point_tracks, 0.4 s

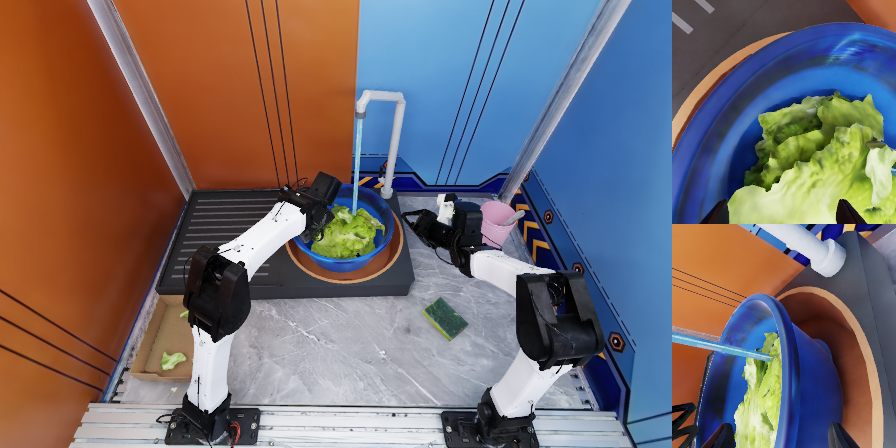R 210 -8 914, -57 -32 76, 58 50 65, 51. L -67 -1 913, -8 10 99, 74 -66 13, 58. Camera 860, 0 -65 -76
0: (445.2, 236.2, 0.824)
1: (404.7, 214.7, 0.891)
2: (415.5, 227.4, 0.937)
10: (312.5, 218.5, 0.794)
11: (322.3, 214.4, 0.918)
12: (301.8, 232.7, 0.908)

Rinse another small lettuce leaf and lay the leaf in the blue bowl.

0: (445.2, 236.2, 0.824)
1: (404.6, 214.7, 0.891)
2: (415.5, 227.4, 0.937)
10: (294.8, 227.2, 0.759)
11: (303.7, 223.2, 0.884)
12: (284.3, 241.7, 0.870)
